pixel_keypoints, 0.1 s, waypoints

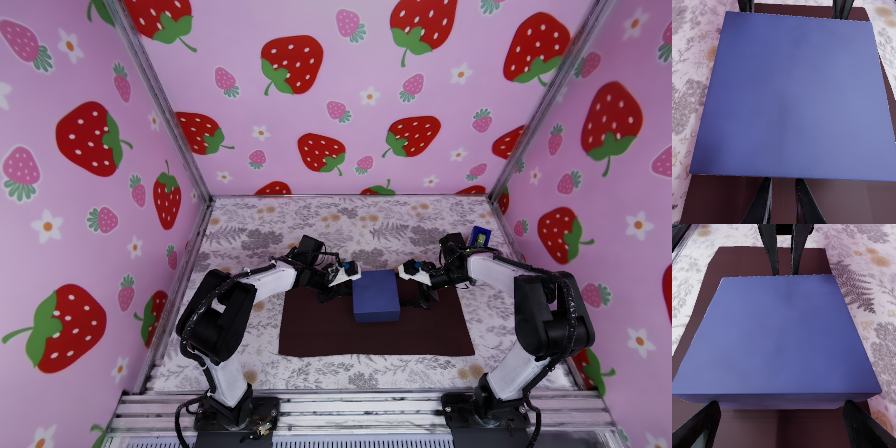R 192 189 873, -81 37 45, -1 -78 63, 88. L 35 196 884, 77 39 51, 4 76 -65, 16. Camera 882, 0 -64 -77

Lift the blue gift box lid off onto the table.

R603584513567631504561577513 L478584503513609498512596492
